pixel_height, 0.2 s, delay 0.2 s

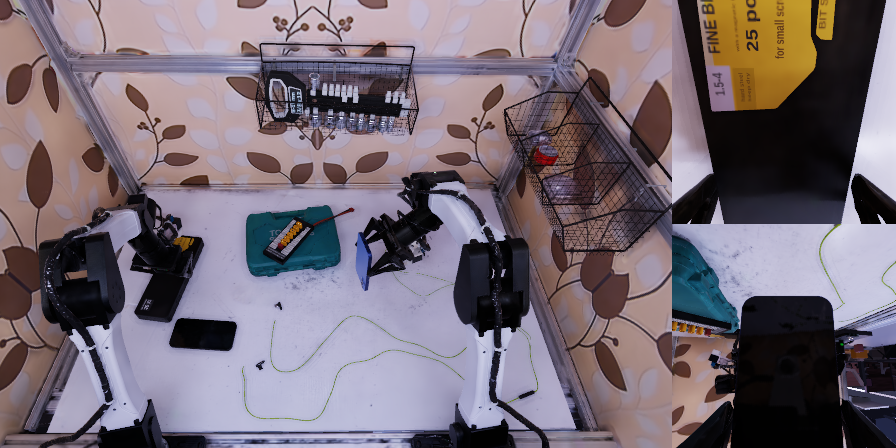R 73 715 502, -76 62 -22, 27 0 -96, 71. L -423 864 561, 5 99 12, 99 -3 -14, 92. Camera 895, 0 77 64, 100 -1 0

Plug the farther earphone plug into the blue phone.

R367257180500500500479 L203269081500545506444
